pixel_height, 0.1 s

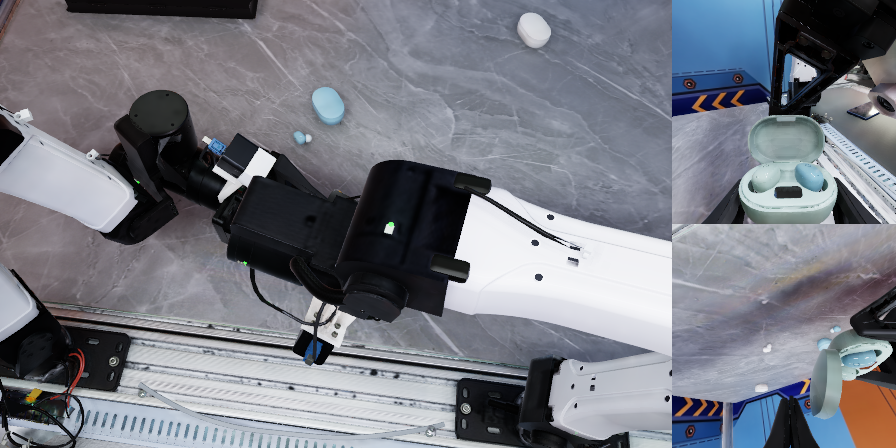R 32 517 229, 4 84 54, -88 -22 41, 0. L -28 555 255, 90 2 -44, -44 3 -90, 58. Camera 701, 0 91 42, 100 0 0

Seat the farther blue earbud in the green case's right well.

R360232184498501500500 L309227146500500500488
